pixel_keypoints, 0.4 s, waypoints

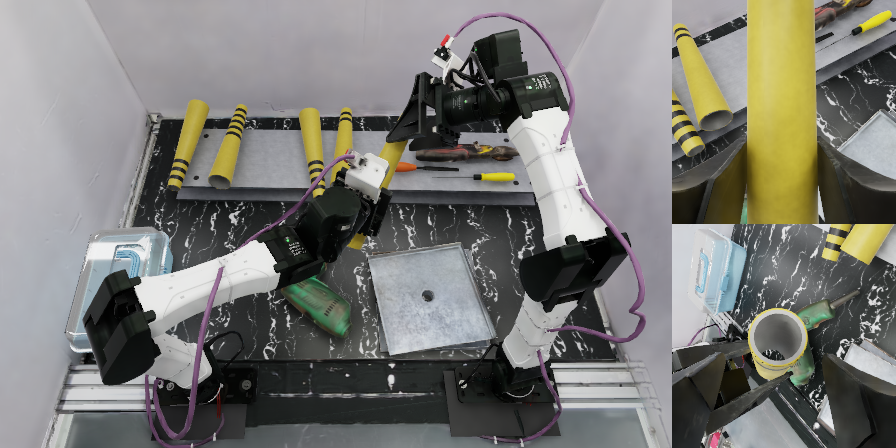R 125 -156 787, -78 2 63, 63 4 78, 72. L 65 -52 822, 49 -60 64, 86 46 -23, 47. Camera 940, -1 -51 -86

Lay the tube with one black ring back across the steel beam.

R671379441585387440611401451 L499509504533456515523449502
